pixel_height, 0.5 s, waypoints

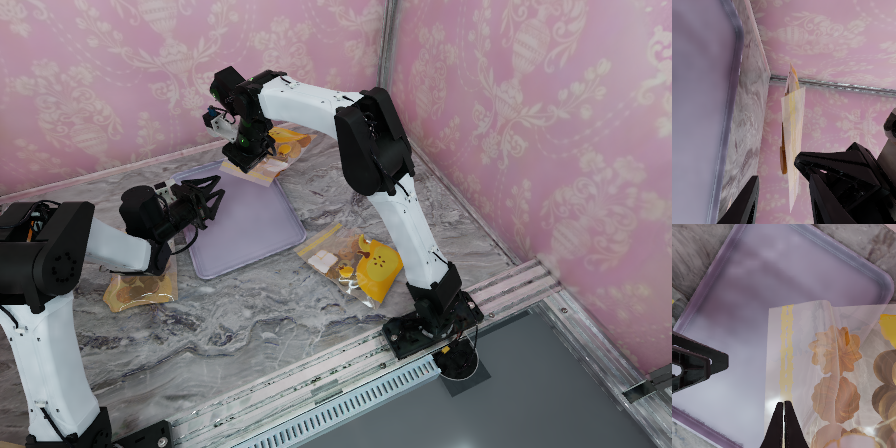R -213 569 626, -34 92 21, 53 0 85, 3. L -275 593 587, 54 9 84, -3 -99 13, 36. Camera 712, 0 78 63, 100 1 0

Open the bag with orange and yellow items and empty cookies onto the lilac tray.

R245167143499500500497 L228181114498499500499
